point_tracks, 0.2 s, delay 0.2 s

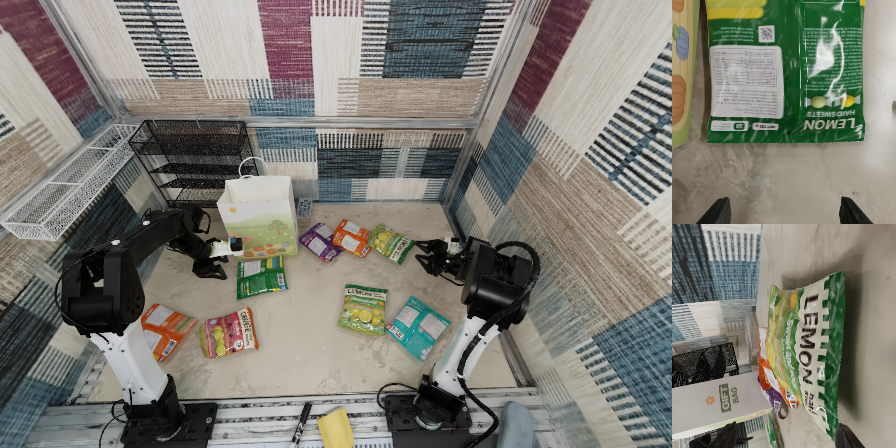R 279 89 922, -62 -28 74, 19 85 49, 53. L -349 137 849, 33 59 74, 19 72 -66, 59. Camera 807, 1 -68 -73
0: (451.7, 264.0, 0.834)
1: (418.1, 241.4, 0.904)
2: (419.2, 258.9, 0.940)
10: (196.0, 248.0, 0.760)
11: (222.4, 279.2, 0.822)
12: (224.5, 257.9, 0.875)

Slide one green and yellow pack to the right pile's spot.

0: (449.6, 266.4, 0.844)
1: (417.1, 243.6, 0.916)
2: (418.4, 260.6, 0.952)
10: (199.2, 252.6, 0.776)
11: (224.7, 282.9, 0.838)
12: (226.6, 261.8, 0.891)
